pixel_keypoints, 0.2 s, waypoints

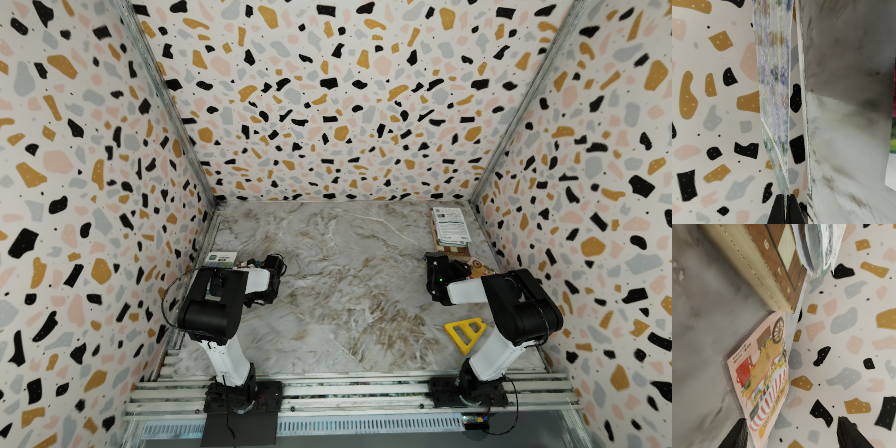R 434 163 956, 73 -15 67, 33 -78 -53, 50. L -360 218 886, -92 13 38, 37 64 67, 1. Camera 902, 2 -64 -76

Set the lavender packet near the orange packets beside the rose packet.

R609586500621580497630562503 L418601497388604492386601500
